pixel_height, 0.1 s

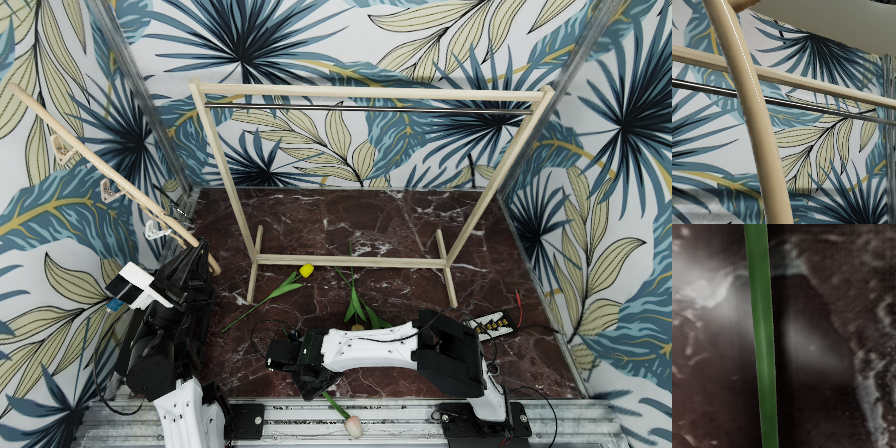R -24 868 188, 0 100 0, 83 0 56, 6. L -211 445 301, 43 -58 69, 83 -4 -55, 7. Camera 881, 2 79 62, 100 -2 0

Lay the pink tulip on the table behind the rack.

R322369059499511499494 L200246436500500500493
